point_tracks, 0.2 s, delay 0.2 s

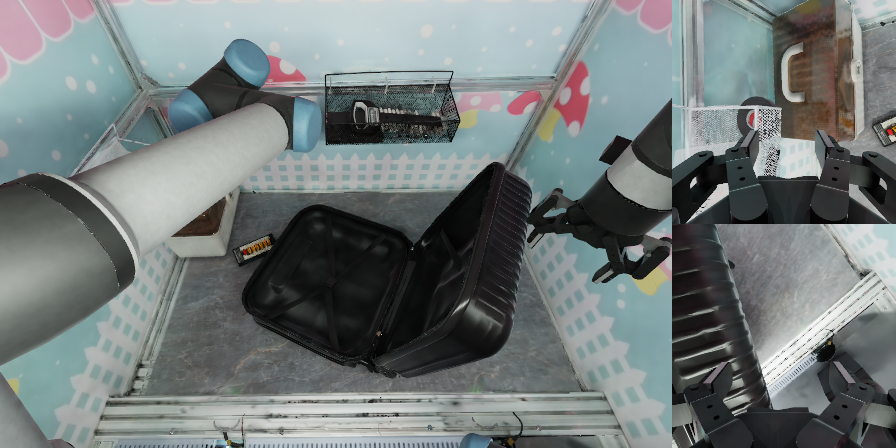R 341 52 470, 1 61 79, 75 52 -41, 85. L -322 -184 737, -61 31 73, 78 40 49, 50. Camera 880, -1 -63 -78
0: (622.0, 205.7, 0.375)
1: (529.4, 239.7, 0.491)
2: (603.2, 279.3, 0.449)
10: (215.7, 117.1, 0.650)
11: (213.0, 153.2, 0.754)
12: (183.3, 137.5, 0.720)

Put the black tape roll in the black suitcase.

0: (621.9, 205.9, 0.375)
1: (529.3, 239.9, 0.491)
2: (603.2, 279.4, 0.449)
10: (227.3, 143.2, 0.794)
11: (202.9, 154.0, 0.875)
12: (183.2, 138.3, 0.816)
